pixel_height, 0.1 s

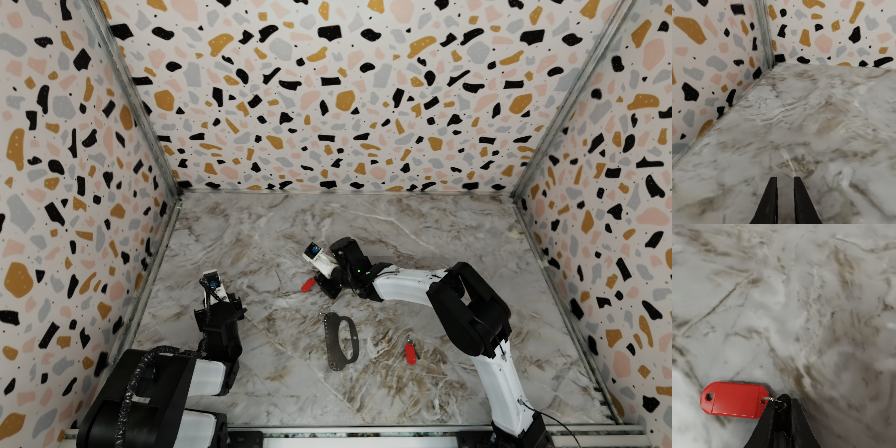R -26 859 527, -58 69 44, 55 -6 83, 12. L -276 779 434, -39 24 89, 92 9 38, 12. Camera 875, 2 77 64, 100 -2 0

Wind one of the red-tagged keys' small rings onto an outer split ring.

R318275019500500500499 L215290096500500500499
